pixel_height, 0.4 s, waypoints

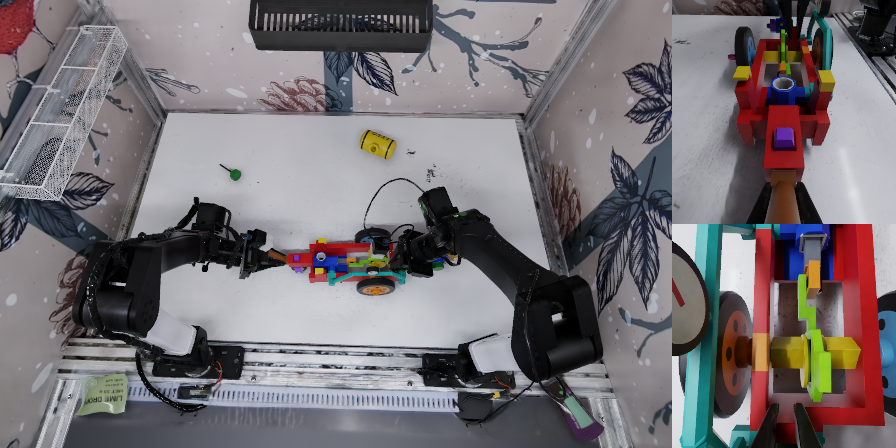R 128 833 316, -53 85 -1, -1 0 100, 12. L -142 840 334, 93 37 0, 0 -1 -100, 15. Camera 908, -1 89 45, 100 1 0

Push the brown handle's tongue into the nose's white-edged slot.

R392267073498498503488 L283260069500502499485
